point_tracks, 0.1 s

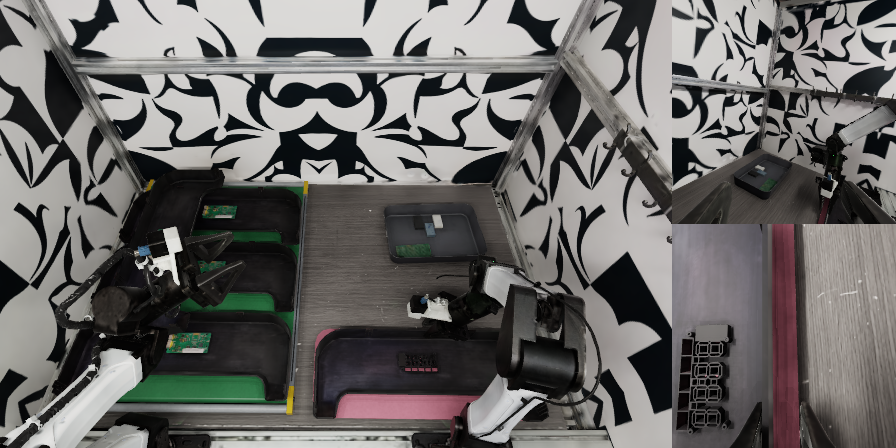R 219 250 912, -54 54 64, 2 -76 65, 24. L -183 49 671, 84 -54 7, 44 60 -67, 72. Camera 911, 1 -61 -79
0: (466.8, 309.2, 0.835)
1: (429.4, 337.9, 0.898)
2: (427.0, 320.7, 0.926)
10: (171.8, 289.7, 0.662)
11: (238.7, 269.8, 0.640)
12: (225.0, 235.6, 0.702)

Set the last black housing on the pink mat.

0: (465.0, 309.8, 0.831)
1: (427.0, 339.4, 0.891)
2: (424.3, 322.1, 0.920)
10: (171.8, 289.7, 0.662)
11: (238.6, 269.4, 0.640)
12: (224.9, 235.5, 0.702)
